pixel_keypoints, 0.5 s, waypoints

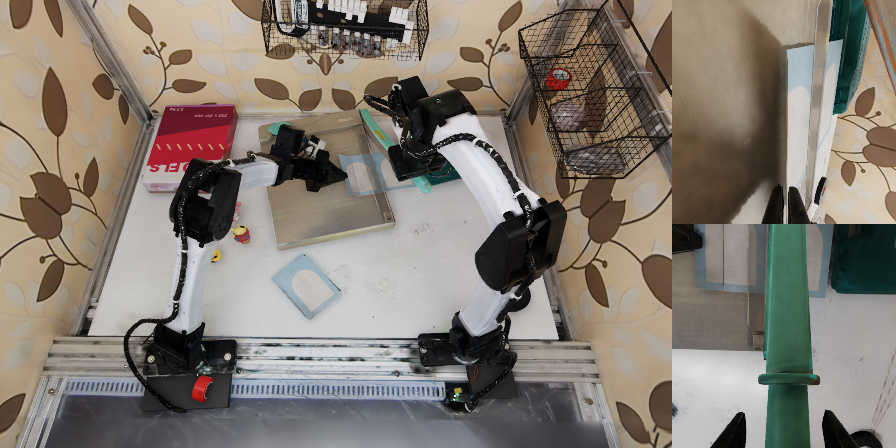R 161 -111 856, 2 26 96, 97 -26 5, 44. L 17 -129 1061, 86 10 49, 47 -52 -72, 1. Camera 919, -2 -50 -87

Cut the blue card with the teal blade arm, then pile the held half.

R584387500559430500589417500 L469415500510424505508428499
